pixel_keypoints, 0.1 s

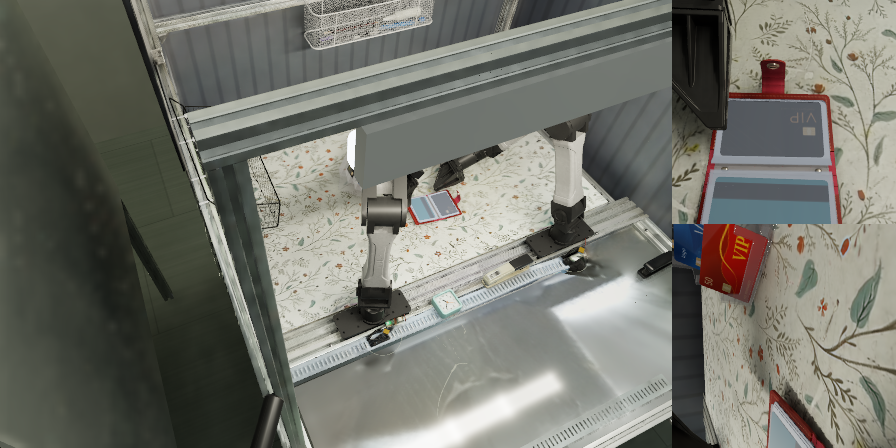R 313 -113 1498, -87 47 15, 36 40 84, 12. L 208 -57 1426, 76 18 63, 31 74 -60, 0. Camera 1173, 0 -60 -80

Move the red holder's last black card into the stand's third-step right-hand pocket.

R637418501601445503603450498 L542458500572475500569467500
